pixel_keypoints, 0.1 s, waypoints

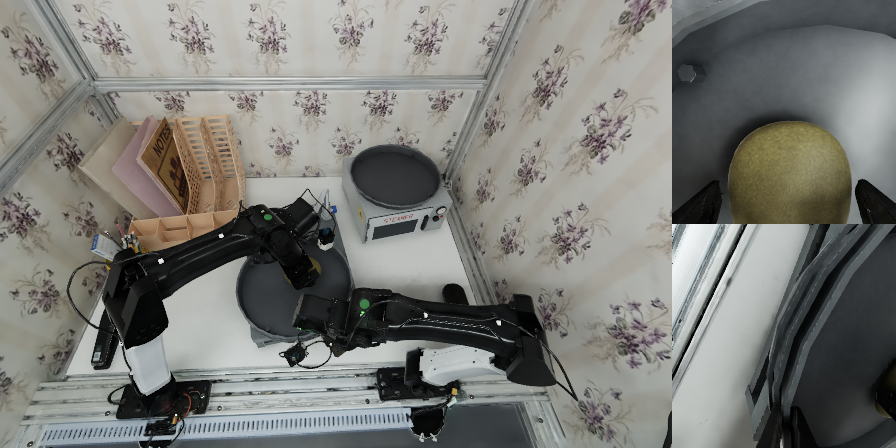R -21 236 707, -26 31 92, -53 -84 13, 5. L -88 120 804, 21 50 84, 52 67 -52, 86. Camera 844, 2 -62 -78

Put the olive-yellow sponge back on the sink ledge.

R504653500493658501489648500 L451538500472582513461553487
